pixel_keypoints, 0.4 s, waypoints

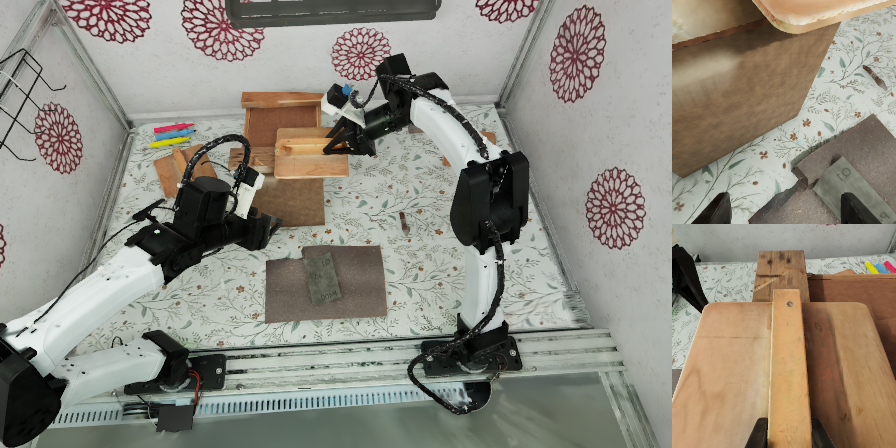R -13 -165 825, -87 32 38, -5 -82 58, 19. L -146 -12 808, 49 -19 85, 85 34 -41, 59. Camera 861, -2 -53 -85

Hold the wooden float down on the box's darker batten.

R546348502494388510493379497 L361441465431449424415419439
